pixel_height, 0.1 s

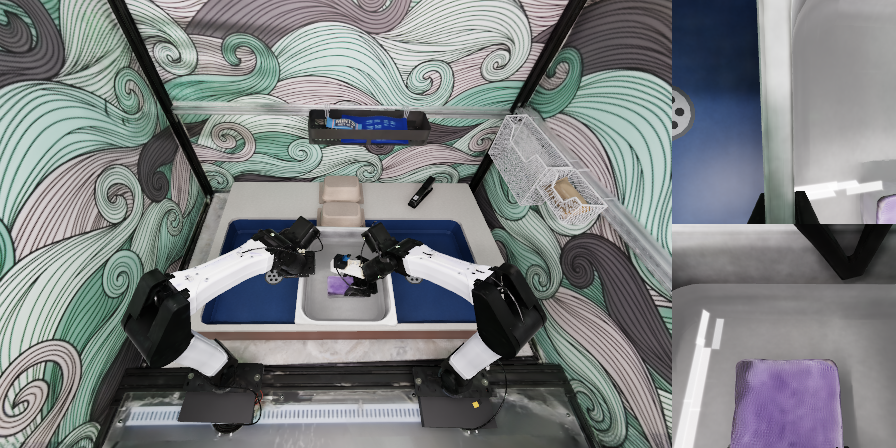R 47 743 374, -63 77 -3, -2 2 100, 53. L -82 721 414, 16 93 33, 99 -16 0, 13. Camera 857, 2 77 63, 100 -2 0

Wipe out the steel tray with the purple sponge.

R349305098492504494460 L304270135498501502487
